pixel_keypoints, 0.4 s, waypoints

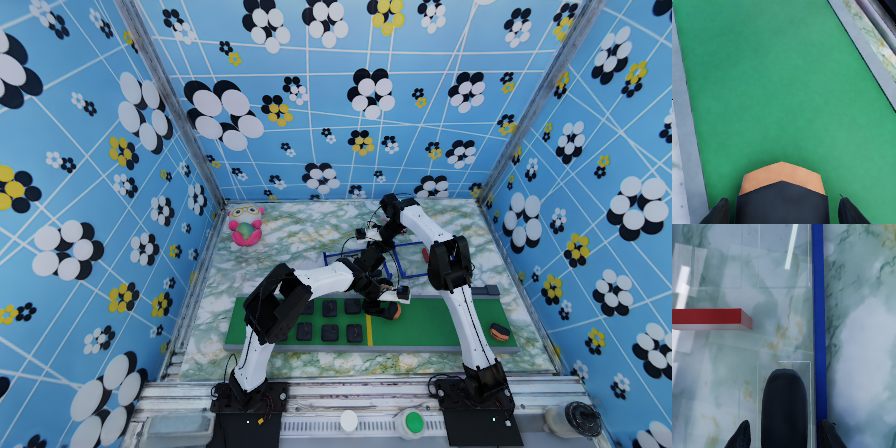R 133 98 1034, -48 63 61, -19 -75 63, 39. L 172 263 856, 67 63 39, -34 72 -60, 63. Camera 893, -1 -63 -77

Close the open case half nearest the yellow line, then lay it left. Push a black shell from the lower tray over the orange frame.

R554511502537547505533533498 L531595509551643512556611506
